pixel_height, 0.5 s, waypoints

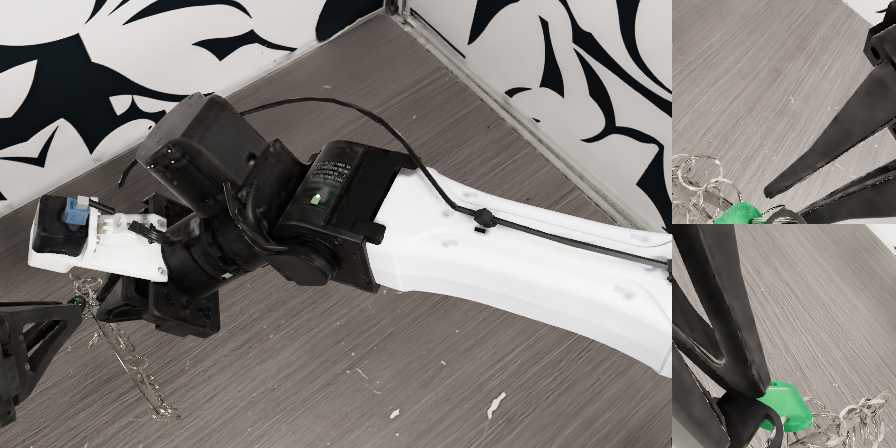R -184 511 225, -80 59 -12, -14 1 99, 13. L -216 483 199, 50 57 65, 86 -38 -34, 17. Camera 753, 0 86 50, 100 0 0

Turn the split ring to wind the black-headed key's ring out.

R114303242500500499499 L055318271500500500493
